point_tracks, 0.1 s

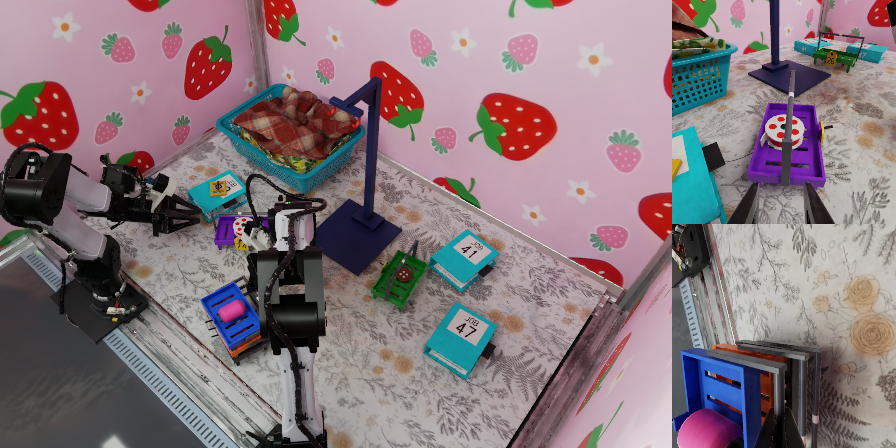R -174 133 1111, -59 57 57, 70 0 72, 6. L -336 -20 1259, 98 9 19, 6 75 -66, 30. Camera 1025, -1 -65 -76
0: (283.3, 256.5, 1.042)
1: (248.1, 287.8, 1.101)
2: (257.9, 286.8, 1.120)
10: (141.5, 210.8, 1.236)
11: (193.2, 223.4, 1.242)
12: (195.6, 207.8, 1.275)

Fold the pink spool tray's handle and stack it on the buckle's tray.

0: (283.8, 257.7, 1.041)
1: (248.8, 288.8, 1.101)
2: (256.5, 288.1, 1.115)
10: (141.4, 210.7, 1.236)
11: (193.2, 223.4, 1.242)
12: (195.6, 207.8, 1.275)
